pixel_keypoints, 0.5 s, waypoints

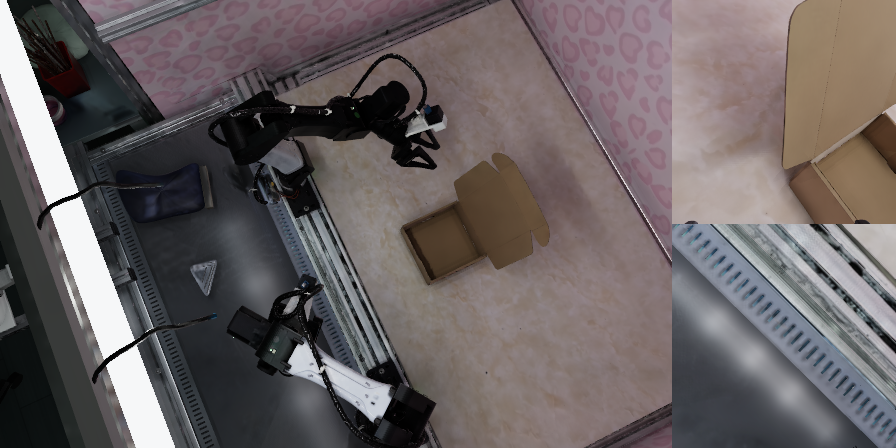R -75 196 1214, 17 -17 97, 94 34 -10, 60. L 224 -160 1320, 83 47 30, -23 78 -59, 61. Camera 1386, 0 -22 -98

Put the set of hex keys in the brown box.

R382660538382612530420626532 L554358497592420492600380494
